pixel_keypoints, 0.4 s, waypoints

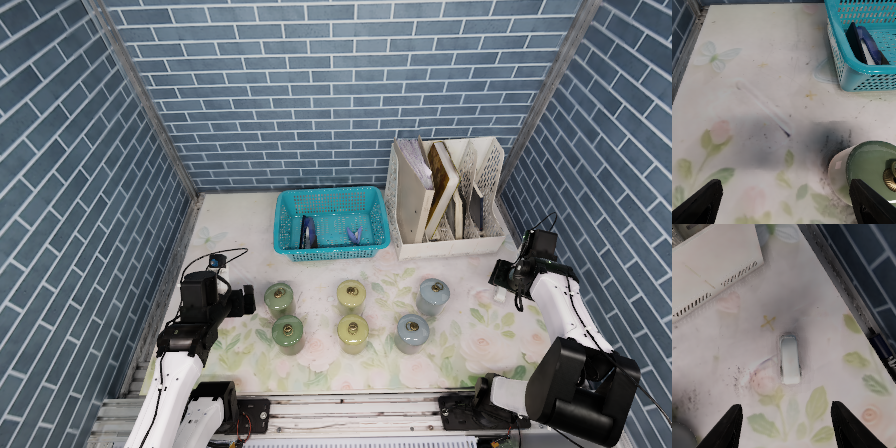R 465 155 850, 24 24 94, 88 35 -32, 64. L -267 170 814, 0 -17 99, 100 -3 -1, 89. Camera 883, -2 -63 -78

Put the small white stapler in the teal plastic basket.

R690581525657575523692595522 L379629500419598500374599500
